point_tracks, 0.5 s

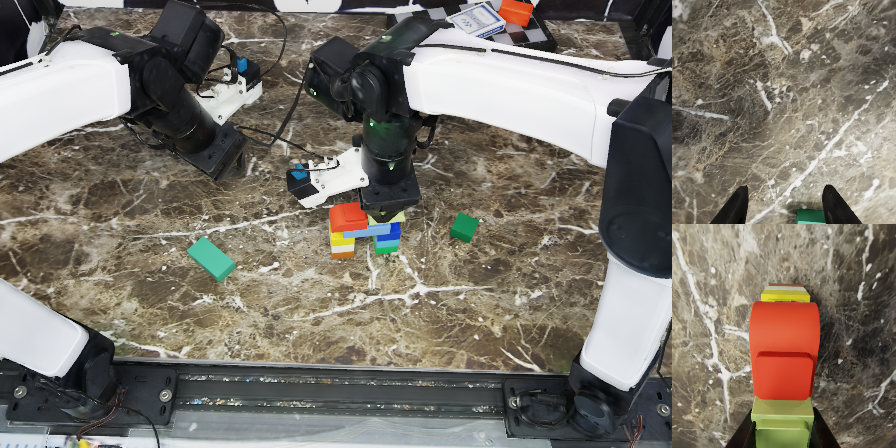R 58 -23 695, 1 51 86, -13 -85 51, 30. L -156 -90 732, 19 25 95, 80 52 -30, 49. Camera 689, 0 -52 -86
0: (387.2, 147.6, 0.592)
1: (384.1, 222.4, 0.682)
2: (377.5, 190.4, 0.708)
10: (182.3, 120.6, 0.618)
11: (241.5, 171.0, 0.721)
12: (204.3, 146.9, 0.742)

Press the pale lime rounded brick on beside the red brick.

0: (386.3, 149.1, 0.595)
1: (380.7, 213.8, 0.692)
2: (378.3, 201.0, 0.703)
10: (182.4, 120.5, 0.618)
11: (241.9, 171.1, 0.721)
12: (204.0, 146.6, 0.742)
